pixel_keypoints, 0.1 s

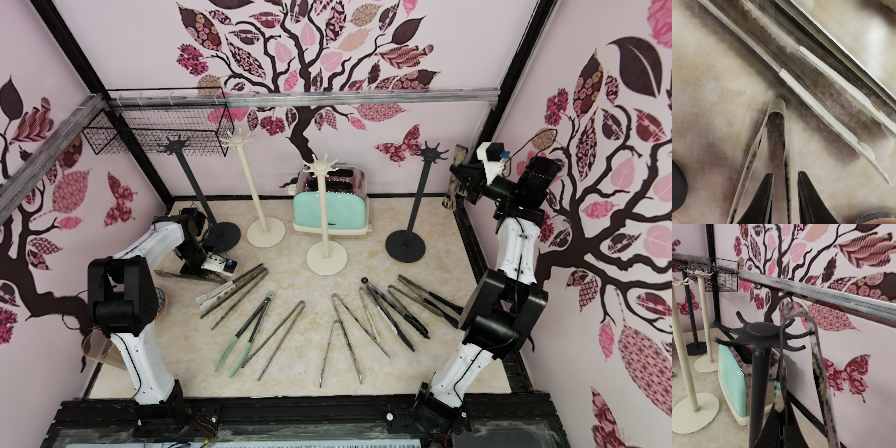R 300 -138 769, -74 -50 45, 66 -67 35, 3. L -402 159 956, 2 64 77, -16 76 -63, 19. Camera 883, -2 -64 -77

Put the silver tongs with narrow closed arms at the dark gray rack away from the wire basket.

R663452515615425513617420510 L358544500371582503374570497
